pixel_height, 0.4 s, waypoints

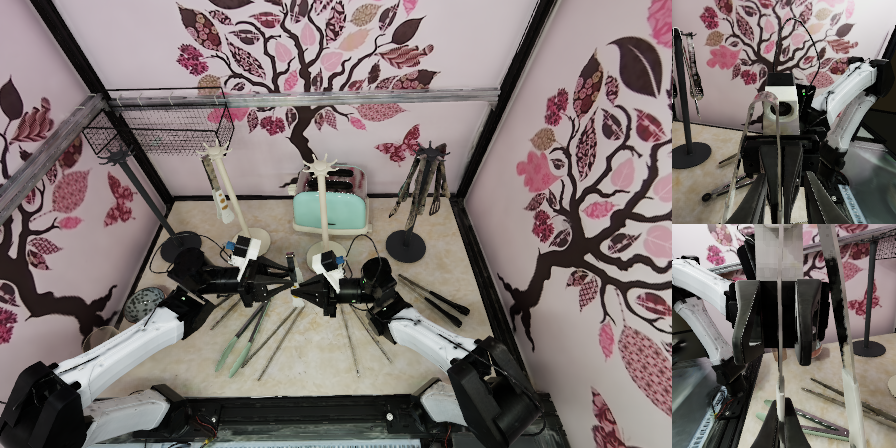R -98 618 318, -100 -3 -1, -2 18 98, 4. L -110 569 323, 100 -5 1, 0 -17 -99, 28. Camera 883, -1 77 64, 100 2 0

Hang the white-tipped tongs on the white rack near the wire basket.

R297291266500500499496 L294278306498499502501
